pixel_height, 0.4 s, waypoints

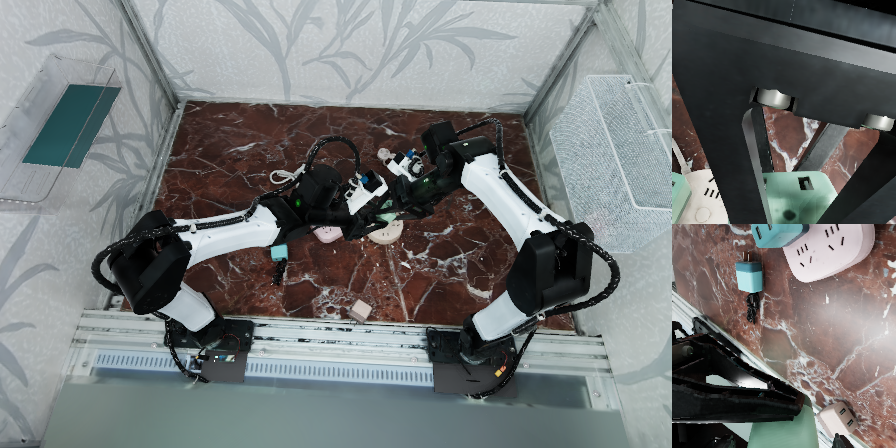R 117 730 416, -69 71 -10, 71 70 8, 44. L 102 737 409, 88 45 18, 28 -18 -94, 40. Camera 922, 1 88 47, 100 -1 0

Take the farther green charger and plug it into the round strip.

R386212191500500499501 L379217185500500500460
